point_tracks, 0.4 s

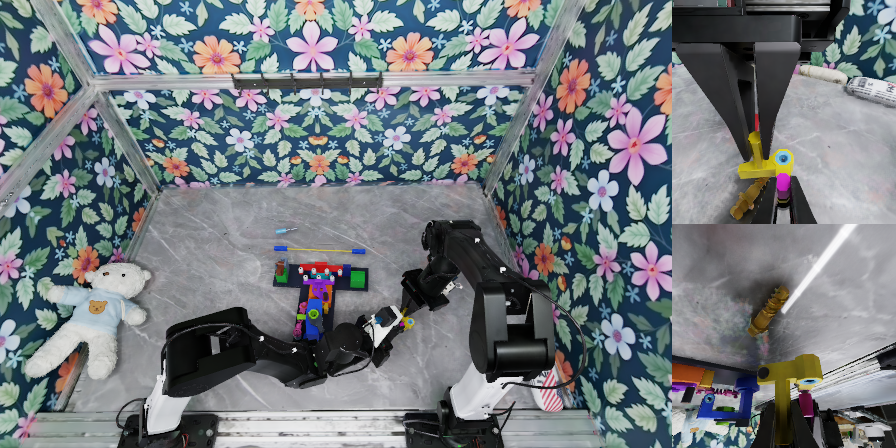R 167 204 827, -41 74 54, 50 67 -54, 10. L 144 239 813, 84 -23 48, 50 68 -54, 10. Camera 883, -1 -62 -78
0: (435.3, 277.2, 0.763)
1: (402.9, 305.4, 0.835)
2: (410.8, 315.8, 0.819)
10: (355.9, 348.1, 0.756)
11: (402.0, 332.6, 0.805)
12: (394.4, 321.8, 0.821)

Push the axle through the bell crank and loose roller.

0: (435.2, 277.1, 0.763)
1: (404.2, 307.1, 0.833)
2: (409.4, 314.0, 0.822)
10: (354.9, 349.7, 0.763)
11: (398.6, 333.3, 0.819)
12: (393.6, 326.1, 0.829)
